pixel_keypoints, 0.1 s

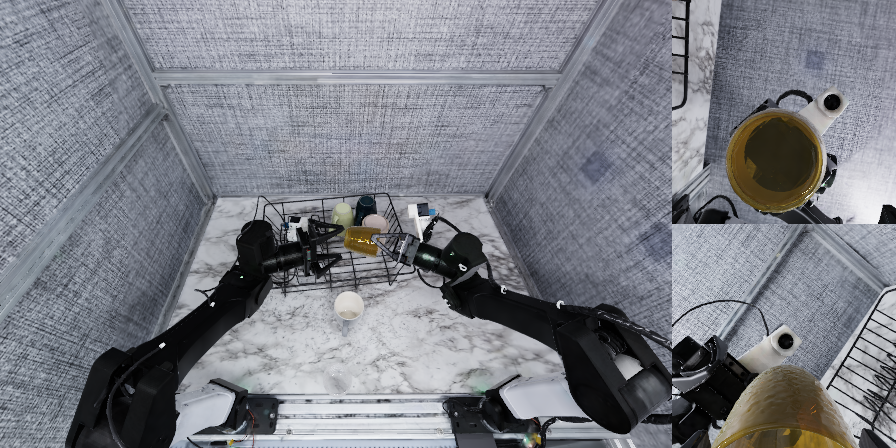R 98 34 639, -92 -34 18, 17 5 98, 72. L 3 47 626, 93 -21 29, 4 -75 -66, 91. Camera 795, 0 -64 -77

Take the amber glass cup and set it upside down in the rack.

R590549500541522533541522470 L466539514517494516514541510
